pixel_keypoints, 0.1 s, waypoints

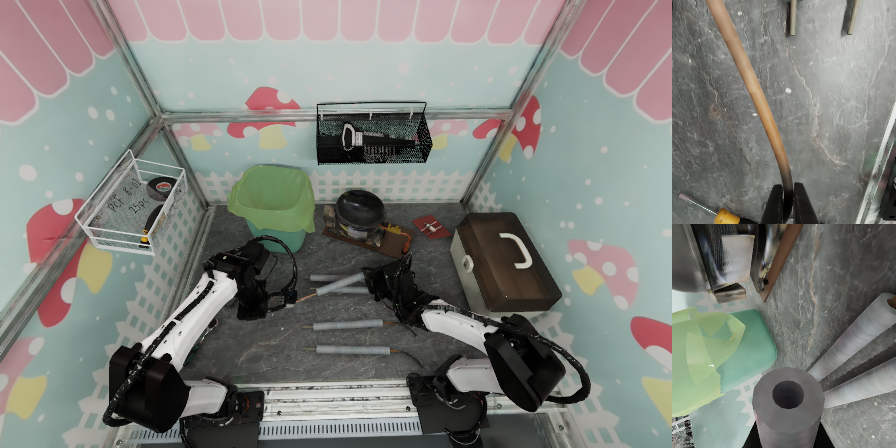R 97 158 897, -49 -24 84, 17 92 36, 18. L -211 247 786, 8 63 77, 6 77 -63, 5. Camera 908, 2 -63 -77

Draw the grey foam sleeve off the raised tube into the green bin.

R584577527556552525556562520 L386620473402651478403643471
